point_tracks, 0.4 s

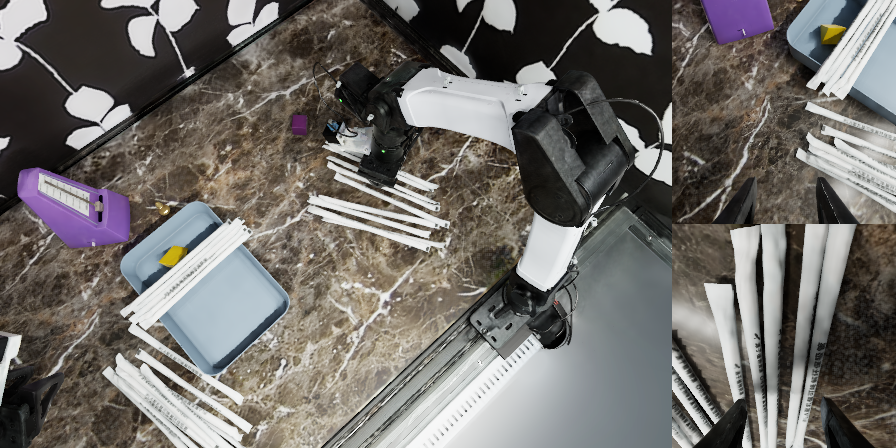R 89 -102 817, 2 32 95, 40 -87 28, 58. L -415 216 601, 12 -29 95, 98 18 -6, 43. Camera 781, 0 -30 -96
0: (389.3, 138.3, 0.703)
1: (375.3, 187.9, 0.806)
2: (390.5, 153.3, 0.828)
10: (-43.3, 445.3, 0.487)
11: (59.9, 383.4, 0.599)
12: (17.7, 374.1, 0.603)

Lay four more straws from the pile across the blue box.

0: (387.8, 142.8, 0.720)
1: (373.4, 190.1, 0.823)
2: (388.9, 156.3, 0.845)
10: (-43.5, 445.3, 0.487)
11: (59.8, 383.3, 0.599)
12: (17.4, 374.0, 0.603)
